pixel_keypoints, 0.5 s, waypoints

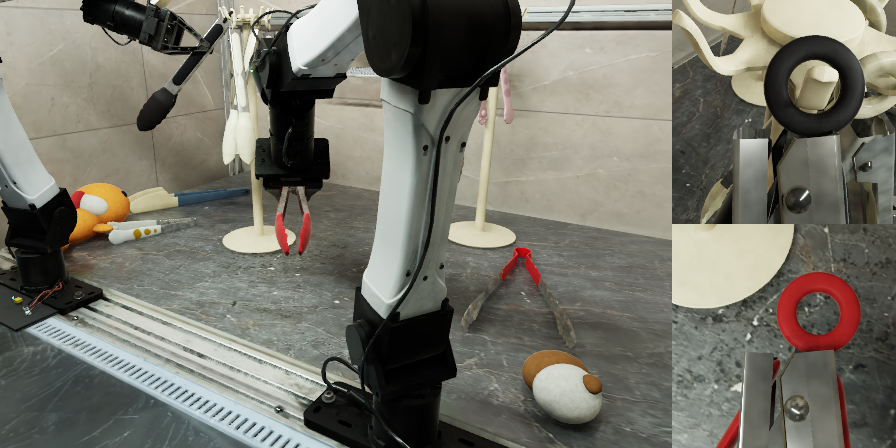R -65 -46 781, -6 55 83, 100 -1 8, 37. L -225 -301 874, 94 33 12, 4 23 -97, 35. Camera 372, 0 -94 -34

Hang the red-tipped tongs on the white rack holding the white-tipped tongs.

R411246395415289439428289434 L313227540376246534380247495
